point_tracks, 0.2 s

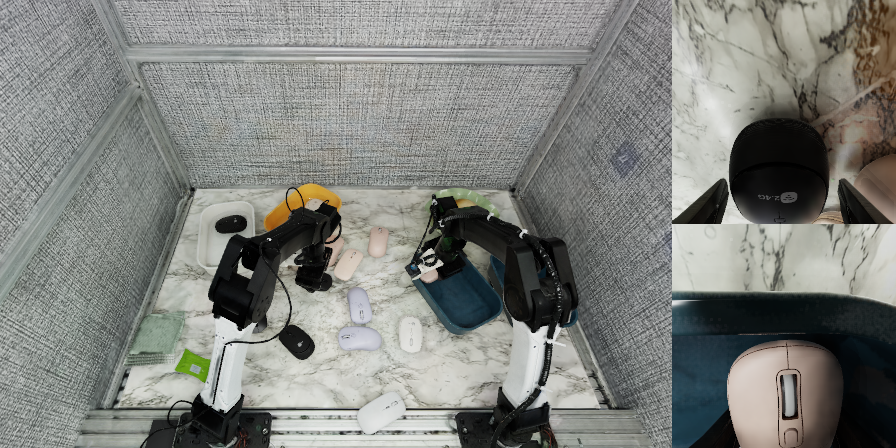R 283 128 992, -5 56 83, -44 -75 49, 58. L -58 152 982, 0 63 77, 26 -75 61, 77. Camera 881, 1 -63 -77
0: (448.7, 247.5, 0.893)
1: (443.5, 280.2, 0.973)
2: (427.6, 257.9, 1.011)
10: (313.6, 253.6, 0.889)
11: (320.5, 263.7, 1.011)
12: (310.2, 292.7, 0.952)

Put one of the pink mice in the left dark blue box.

0: (448.3, 249.3, 0.896)
1: (440.9, 278.8, 0.980)
2: (429.6, 262.8, 1.008)
10: (313.7, 254.4, 0.895)
11: (320.3, 264.8, 1.017)
12: (310.6, 293.7, 0.956)
